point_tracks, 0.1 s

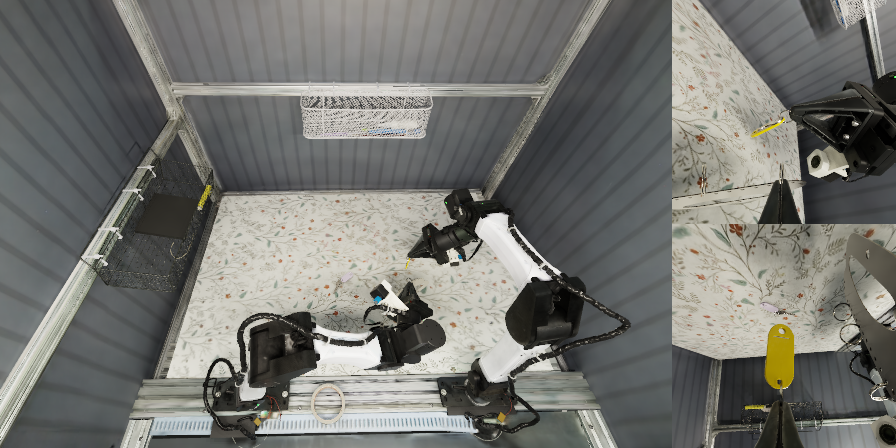R 220 89 815, -69 45 57, -5 75 -66, 2. L 201 170 769, 21 -67 71, 54 -52 -66, 2. Camera 900, 0 -61 -79
0: (450.9, 237.0, 0.747)
1: (412.1, 251.8, 0.822)
2: (413.1, 257.9, 0.808)
10: (408.7, 328.0, 0.684)
11: (412.8, 285.2, 0.762)
12: (407.2, 288.2, 0.776)

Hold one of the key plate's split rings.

0: (450.9, 237.0, 0.747)
1: (412.2, 252.0, 0.822)
2: (413.1, 257.7, 0.809)
10: (415.7, 326.5, 0.694)
11: (413.4, 281.9, 0.768)
12: (409.5, 285.2, 0.782)
